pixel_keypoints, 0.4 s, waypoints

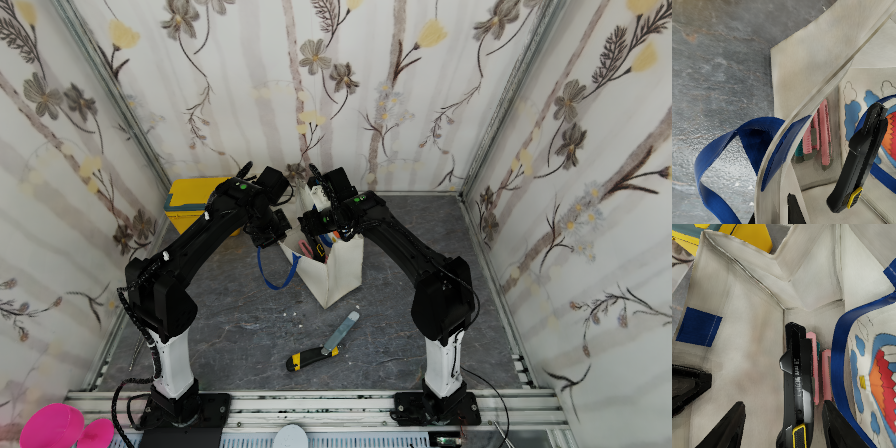R -64 2 858, -53 17 83, 80 -24 56, 54. L -158 45 851, 13 44 89, 86 -49 11, 12. Camera 892, 1 -63 -78

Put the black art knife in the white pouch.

R500489502465508500490496505 L428495500446522499440527501
